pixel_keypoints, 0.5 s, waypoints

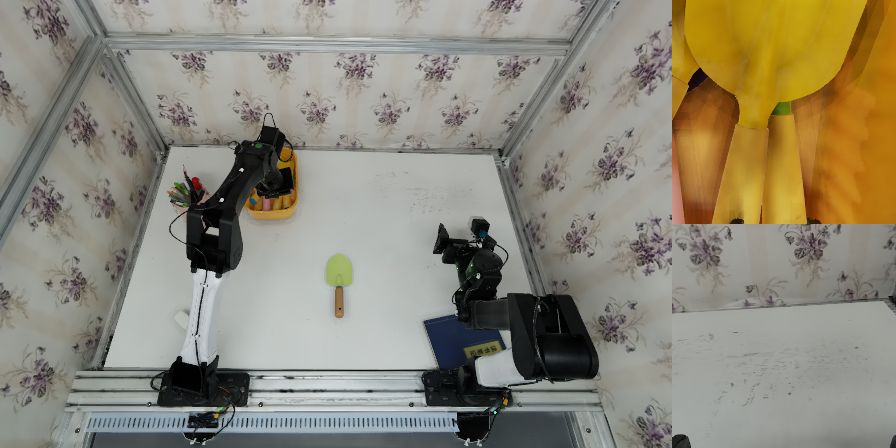R 320 15 941, 4 -75 66, 100 8 3, 89. L -159 -90 1076, 14 30 95, 97 -22 -7, 26. Camera 940, 2 -51 -86

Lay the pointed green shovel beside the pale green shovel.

R632566500 L436428503454452502442456502
